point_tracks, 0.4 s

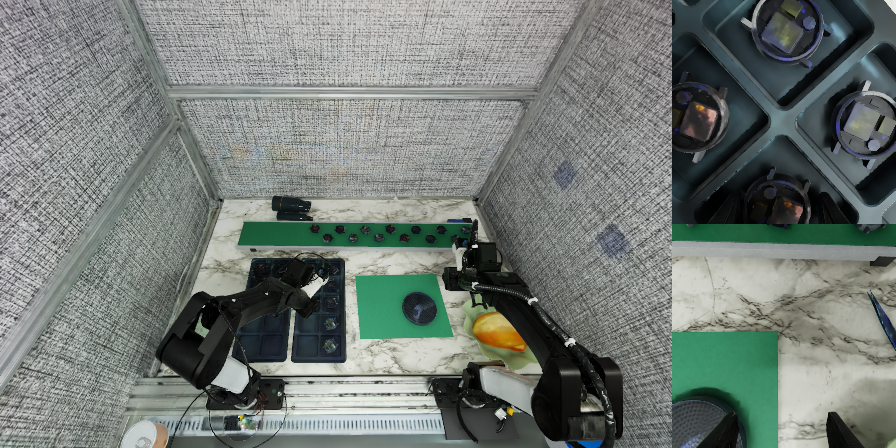R 366 165 869, -1 11 99, 100 -1 1, 52. L -85 258 912, 26 37 89, 74 52 -43, 44. Camera 885, 1 -64 -77
0: (472.4, 280.4, 0.749)
1: (442.0, 277.1, 0.868)
2: (465.0, 277.0, 0.869)
10: (295.5, 298.0, 0.806)
11: (316.8, 309.3, 0.899)
12: (303.2, 296.8, 0.926)

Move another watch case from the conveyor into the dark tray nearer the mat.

0: (472.4, 280.4, 0.749)
1: (442.0, 277.1, 0.868)
2: (465.1, 276.9, 0.869)
10: (294.2, 292.8, 0.780)
11: (316.0, 304.9, 0.873)
12: (302.2, 292.2, 0.900)
